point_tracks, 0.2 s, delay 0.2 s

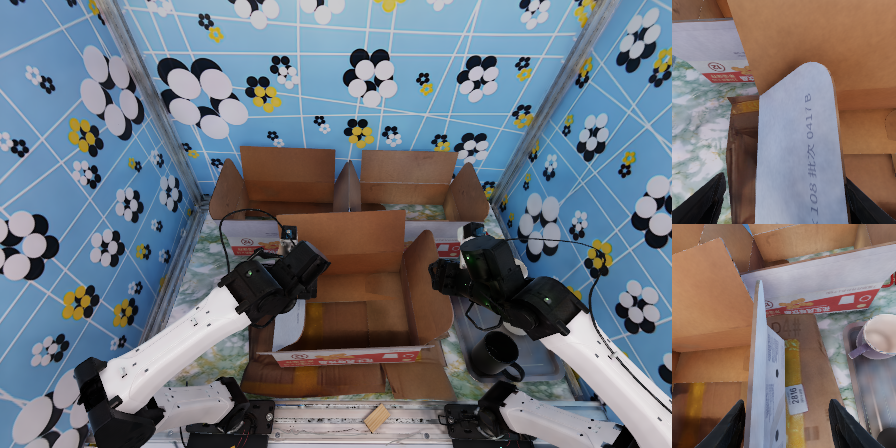R 244 105 697, -17 -10 98, 97 16 18, 59. L -105 116 716, -6 -4 100, 100 4 6, 78. Camera 886, 1 -64 -76
0: (478.4, 286.5, 0.579)
1: (429.1, 268.4, 0.689)
2: (460.9, 273.1, 0.704)
10: (284.7, 287.1, 0.596)
11: (311.6, 275.2, 0.719)
12: (268.9, 273.8, 0.713)

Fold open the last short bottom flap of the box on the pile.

0: (478.3, 286.5, 0.579)
1: (429.0, 268.5, 0.689)
2: (460.7, 273.1, 0.704)
10: (236.1, 287.6, 0.587)
11: (284.0, 272.3, 0.690)
12: (251.2, 273.0, 0.714)
